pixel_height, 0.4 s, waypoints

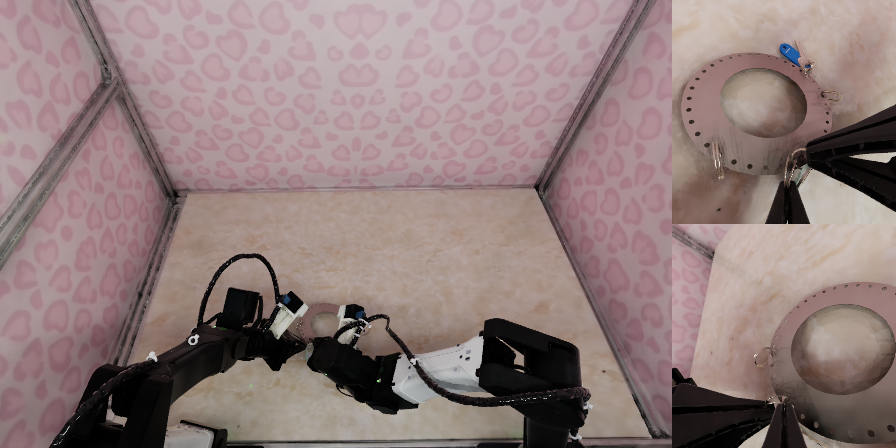R -51 816 347, -50 56 66, 76 65 2, 1. L -91 829 346, 69 69 22, 59 -35 -72, 2. Camera 879, -1 77 64, 100 1 0

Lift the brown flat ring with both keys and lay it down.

R318341068500500500499 L301344055503501498498
